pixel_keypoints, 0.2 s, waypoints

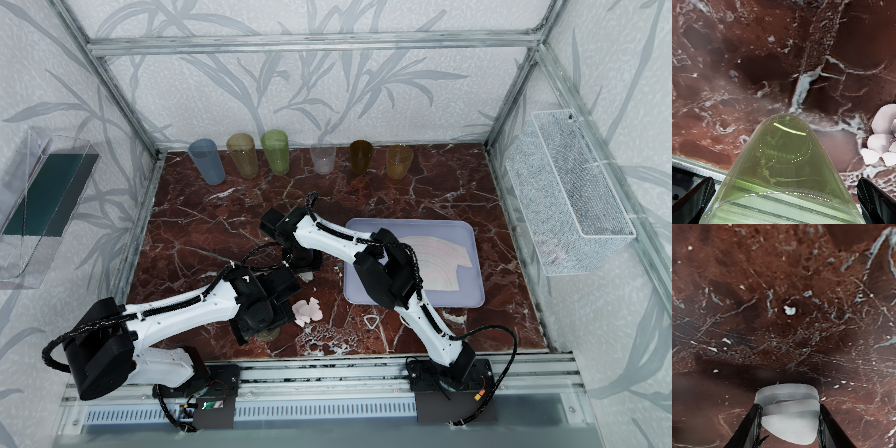R -85 129 1014, 2 52 85, 99 -15 7, 37. L -170 254 902, 0 52 85, 89 -39 23, 94. Camera 963, -1 -51 -86

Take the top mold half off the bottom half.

R465538498461571498478567497 L422629493454636494408669493
